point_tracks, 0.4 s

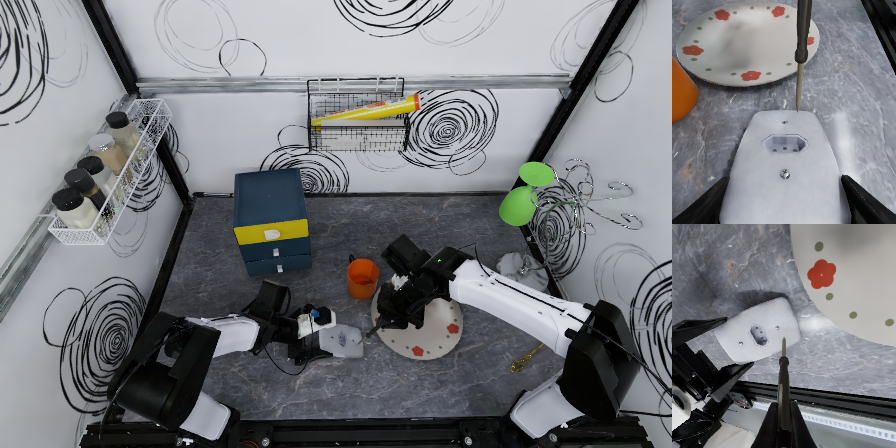R 105 222 781, -41 63 66, 88 47 9, 9. L -25 280 850, 81 32 49, 9 76 -65, 81. Camera 886, 1 -64 -77
0: (412.0, 296.3, 0.702)
1: (377.0, 319.8, 0.779)
2: (388.1, 325.5, 0.782)
10: (282.2, 329.9, 0.792)
11: (327.2, 358.9, 0.817)
12: (324.3, 318.9, 0.883)

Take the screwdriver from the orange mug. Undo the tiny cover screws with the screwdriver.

0: (415.2, 294.4, 0.697)
1: (379.6, 316.5, 0.777)
2: (387.1, 320.8, 0.779)
10: (282.2, 329.8, 0.792)
11: (327.1, 357.4, 0.820)
12: (324.4, 320.1, 0.881)
